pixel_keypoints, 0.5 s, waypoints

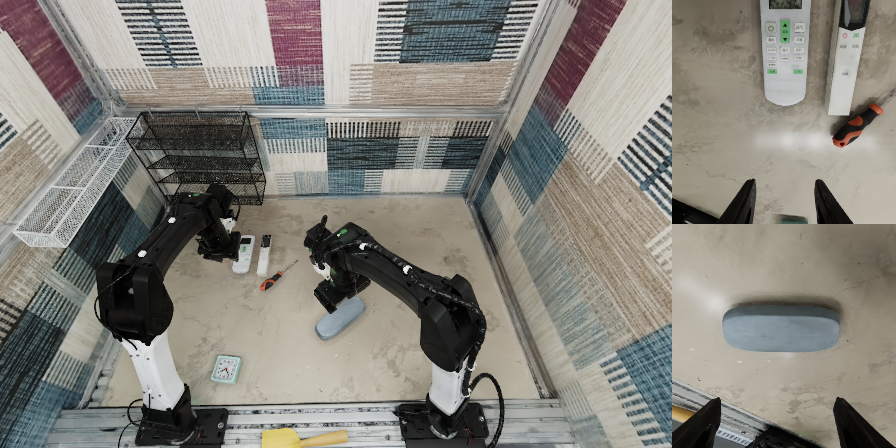R 17 193 810, 1 64 77, 78 -49 39, 79. L -307 98 903, 0 58 82, 100 -2 1, 42. Camera 890, -1 -64 -77

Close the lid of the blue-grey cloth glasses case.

done
